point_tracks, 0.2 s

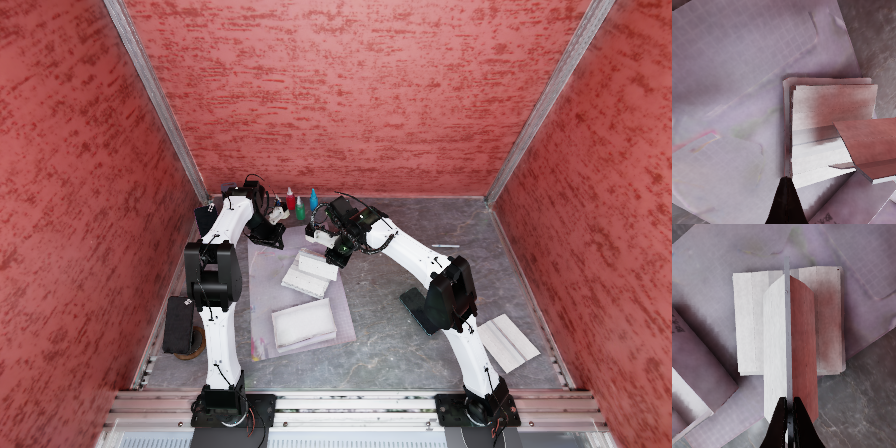R -17 108 908, -40 49 77, 40 -66 63, 3. L -177 70 965, 38 56 74, 87 6 -49, 0. Camera 891, 1 -63 -77
0: (347.6, 242.2, 0.815)
1: (328.8, 262.8, 0.901)
2: (331.9, 257.3, 0.915)
10: (259.2, 225.2, 0.876)
11: (282.9, 246.3, 0.960)
12: (278.1, 245.7, 0.970)

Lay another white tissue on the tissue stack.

0: (341.6, 238.7, 0.807)
1: (320.6, 256.6, 0.894)
2: (323.4, 251.5, 0.906)
10: (259.2, 225.3, 0.876)
11: (282.9, 246.3, 0.960)
12: (278.0, 245.7, 0.970)
